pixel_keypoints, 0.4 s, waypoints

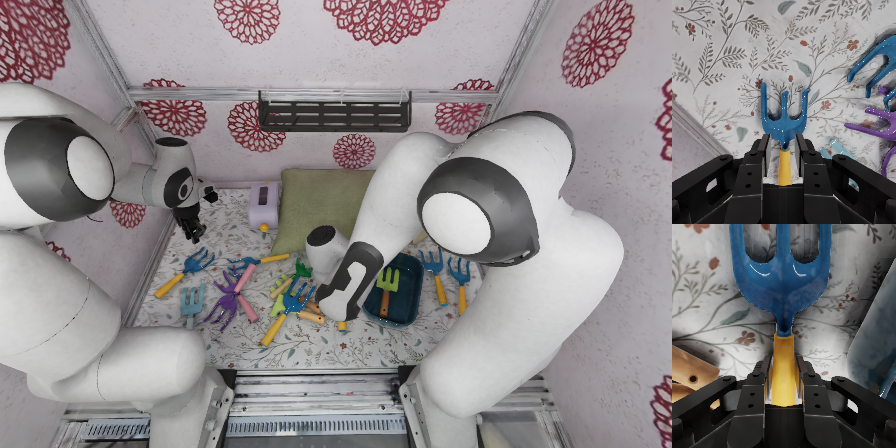R 15 254 877, 15 70 70, 99 -11 -10, 20. L -456 39 913, -18 73 66, 82 48 -31, 23. Camera 868, 1 -63 -78

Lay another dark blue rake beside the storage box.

R499591502496624503514621501 L351475500361522502354515498
